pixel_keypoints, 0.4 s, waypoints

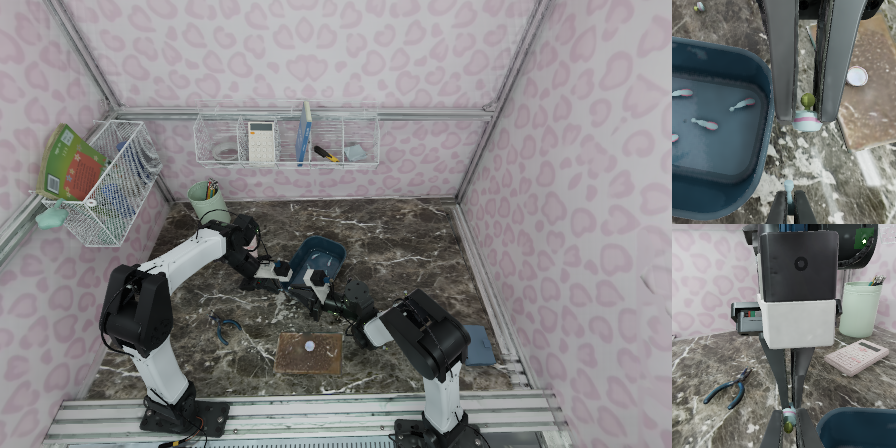R -113 175 810, -95 -25 20, 32 -69 65, 10. L -168 182 851, 56 66 50, -27 72 -64, 7. Camera 877, 0 -64 -76

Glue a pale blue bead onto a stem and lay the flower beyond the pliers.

R498618504455602512458593504 L408556486440598485442590478
